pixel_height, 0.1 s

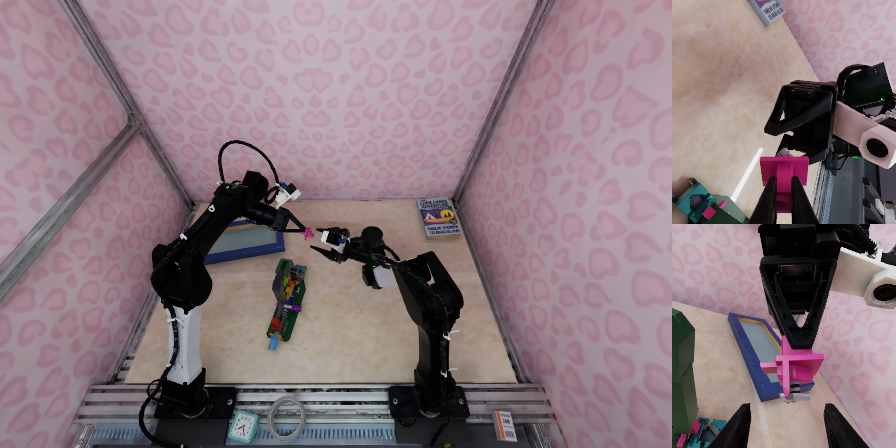R -71 701 525, -93 0 36, 32 -44 84, 52. L -119 663 536, 87 49 -8, 36 -74 -57, 11. Camera 884, -1 77 64, 100 2 0

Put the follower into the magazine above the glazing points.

R323241197498501500501 L299230212498495514489
